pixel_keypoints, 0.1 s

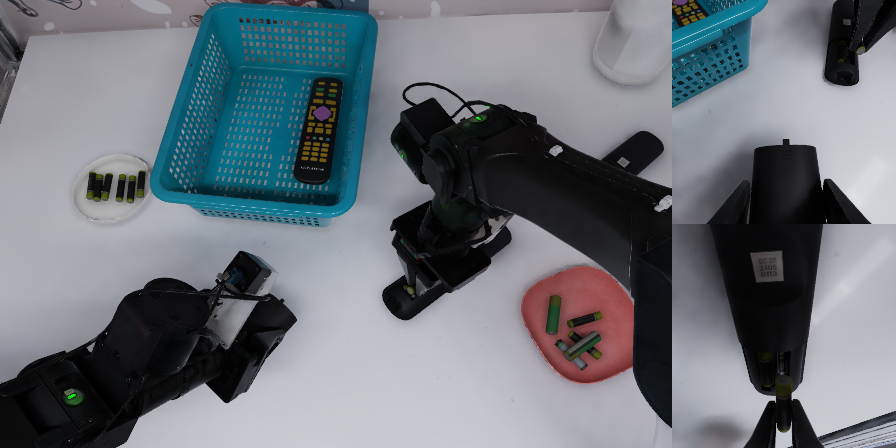R 103 72 718, -16 60 78, 59 70 -41, 9. L -89 114 670, 52 -17 84, 74 57 -35, 48. Camera 724, -3 -47 -88

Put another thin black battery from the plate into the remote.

R614499500579576499589594504 L346705500443675501404622499
